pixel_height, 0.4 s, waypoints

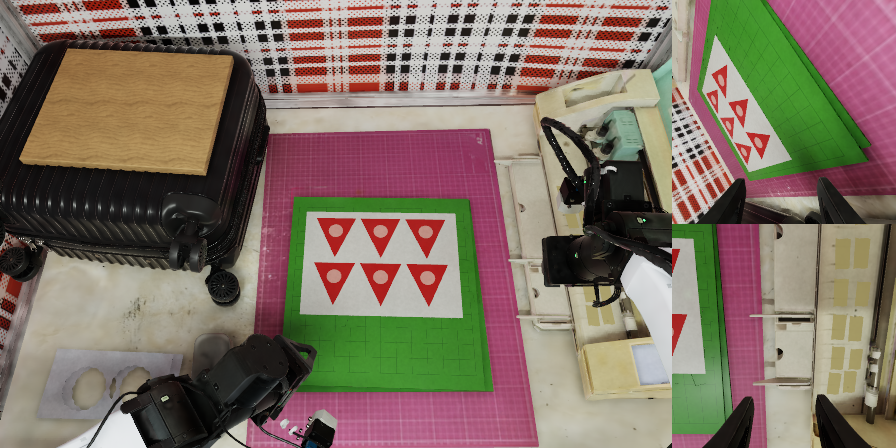R 308 756 315, 2 96 27, 100 -2 1, 47. L -83 785 180, 46 77 45, -56 64 -53, 50. Camera 902, -3 89 46, 100 4 0

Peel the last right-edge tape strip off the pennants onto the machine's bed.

R551265161518502502503 L299367115500500501501
